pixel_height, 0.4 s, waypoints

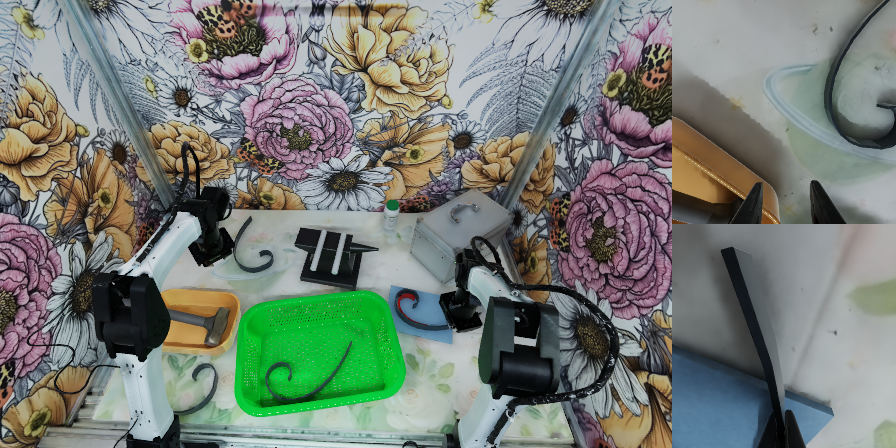R 305 845 422, 0 100 1, 23 1 -97, 4. L -332 746 569, -14 96 23, 80 -2 60, 31. Camera 877, 0 73 68, 100 1 0

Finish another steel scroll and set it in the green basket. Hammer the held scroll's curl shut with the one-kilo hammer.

R452326024500498500496 L228238112517555509499
